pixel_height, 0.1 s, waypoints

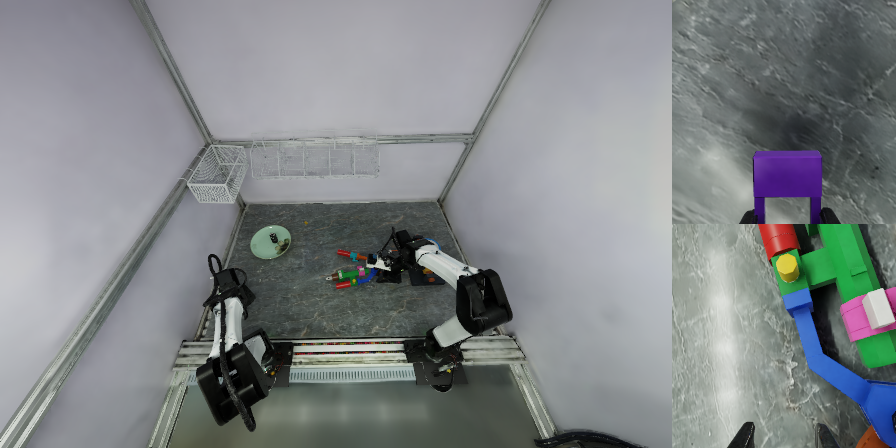R 166 809 360, -55 83 -7, 12 16 98, 29. L -384 840 272, -28 93 24, 65 0 76, 27. Camera 889, -1 78 62, 100 1 0

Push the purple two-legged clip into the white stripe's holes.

R380274102484523505518 L244293067504520512473
